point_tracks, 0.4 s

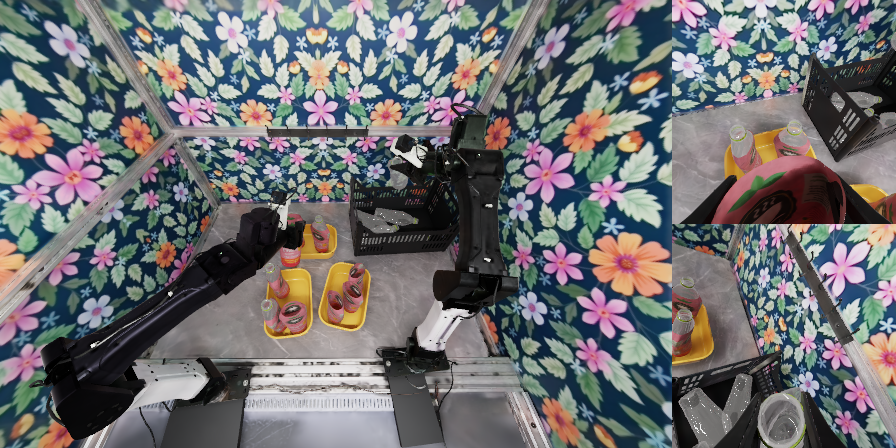R 175 -178 606, -67 -24 71, 36 -93 2, 27. L -128 -5 616, 26 -40 88, 96 19 -19, 62. Camera 803, 0 -63 -78
0: (438.1, 164.0, 0.521)
1: (393.4, 170.1, 0.605)
2: (399.2, 154.9, 0.606)
10: (271.0, 241.6, 0.511)
11: (305.6, 224.9, 0.608)
12: (279.9, 219.6, 0.624)

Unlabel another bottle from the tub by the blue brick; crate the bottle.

0: (439.6, 166.5, 0.575)
1: (403.8, 168.2, 0.673)
2: (406.0, 162.1, 0.671)
10: (283.9, 250.9, 0.525)
11: (303.8, 227.9, 0.633)
12: (278.1, 229.5, 0.631)
